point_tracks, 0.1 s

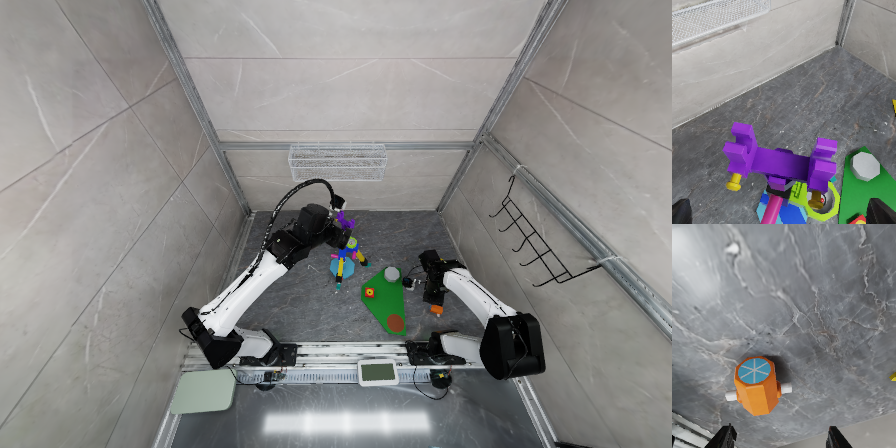R 391 293 830, 26 61 75, 36 -78 51, 53. L 10 3 692, 49 -23 84, 81 47 -35, 95. Camera 910, 0 -65 -76
0: (435.8, 285.1, 0.740)
1: (431.4, 305.3, 0.811)
2: (433.7, 287.9, 0.849)
10: (318.8, 234.6, 0.591)
11: (353.2, 233.1, 0.672)
12: (325.3, 217.1, 0.712)

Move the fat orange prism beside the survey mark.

0: (437.9, 287.7, 0.742)
1: (434.6, 310.5, 0.803)
2: (435.4, 292.8, 0.847)
